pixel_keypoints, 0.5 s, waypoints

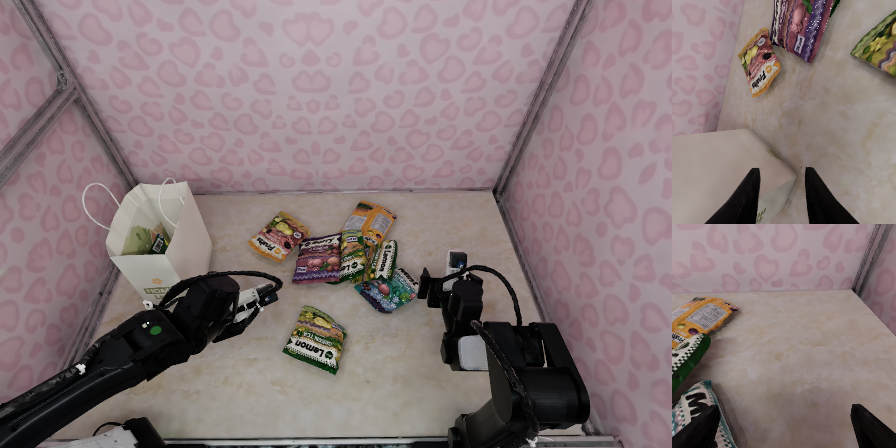R 267 121 924, 7 -52 85, 100 3 -6, 93. L -210 154 783, 10 -13 99, 36 93 8, 36. Camera 880, -1 -64 -77

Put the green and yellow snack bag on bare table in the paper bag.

R618625500 L414748549446709536447673516
